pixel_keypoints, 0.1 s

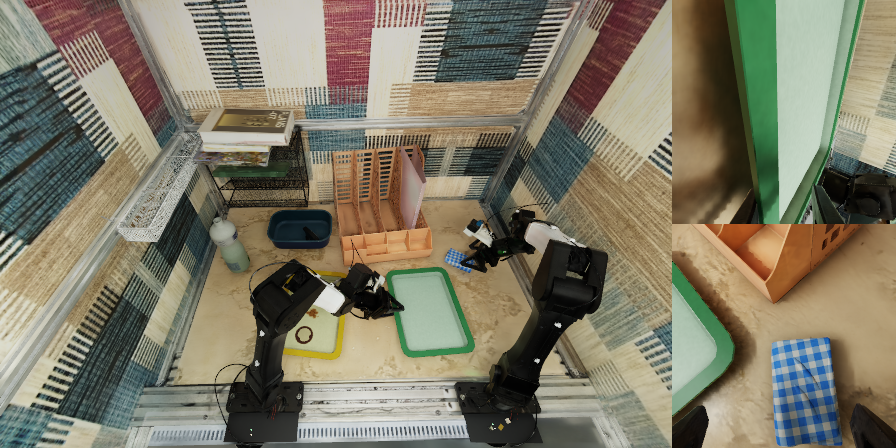R 451 103 962, -55 28 79, 60 -53 60, 91. L 189 270 889, 89 35 30, 46 -62 -63, 31. Camera 882, -3 -66 -75

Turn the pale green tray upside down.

R669530490627558489638525494 L526615504561629515557632493
